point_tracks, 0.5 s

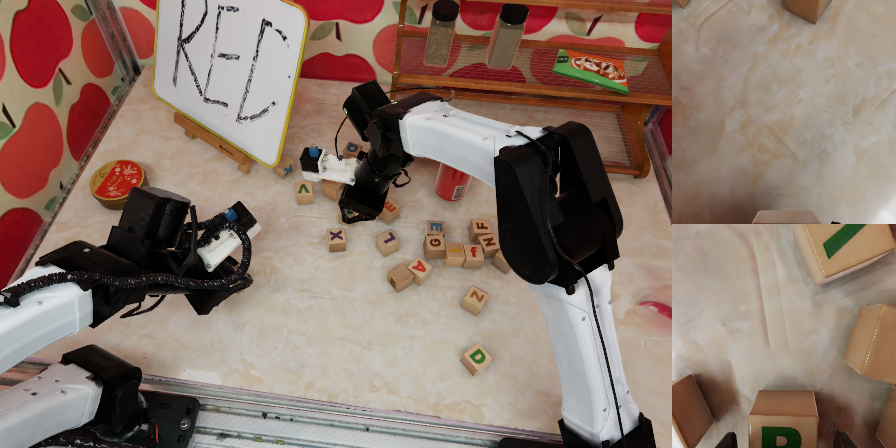R 27 -28 823, -32 47 82, 27 -79 55, 45. L -149 75 712, 50 11 86, 62 64 -45, 30. Camera 695, 0 -57 -82
0: (378.8, 169.0, 0.725)
1: (346.7, 222.5, 0.805)
2: (356.1, 193.8, 0.842)
10: (174.0, 271.5, 0.609)
11: (246.2, 285.2, 0.701)
12: (228.7, 262.5, 0.723)

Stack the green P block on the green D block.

0: (374.7, 175.5, 0.737)
1: (343.8, 227.7, 0.818)
2: (353.2, 199.0, 0.854)
10: (189.7, 259.9, 0.635)
11: (256.5, 268.4, 0.729)
12: (243.1, 251.4, 0.746)
